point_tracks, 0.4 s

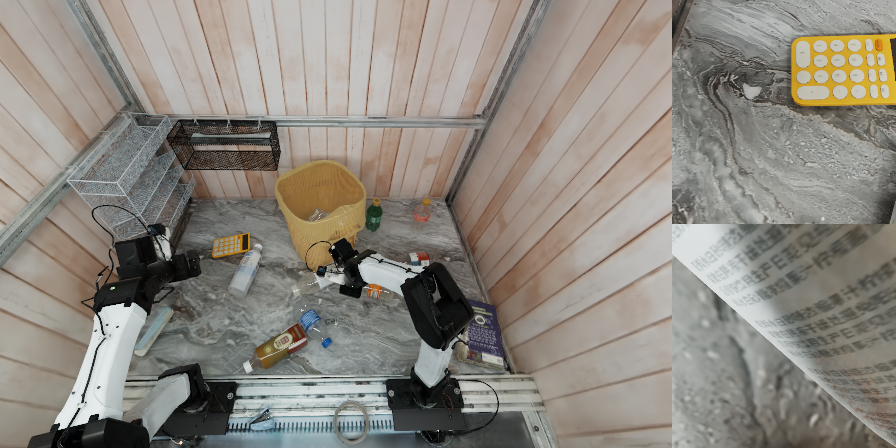R 50 205 934, -3 39 92, 26 -89 39, 42. L -435 104 764, -16 -12 98, 98 -17 14, 94. Camera 882, 1 -64 -77
0: (354.3, 277.2, 0.824)
1: (348.8, 293.9, 0.922)
2: (353.1, 276.2, 0.946)
10: (157.4, 274.8, 0.646)
11: (199.5, 257.8, 0.772)
12: (155.7, 265.7, 0.756)

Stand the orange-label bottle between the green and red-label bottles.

0: (354.5, 277.6, 0.824)
1: (349.6, 291.7, 0.926)
2: (352.7, 279.1, 0.943)
10: (157.4, 274.7, 0.646)
11: (199.5, 257.7, 0.772)
12: (155.7, 265.6, 0.756)
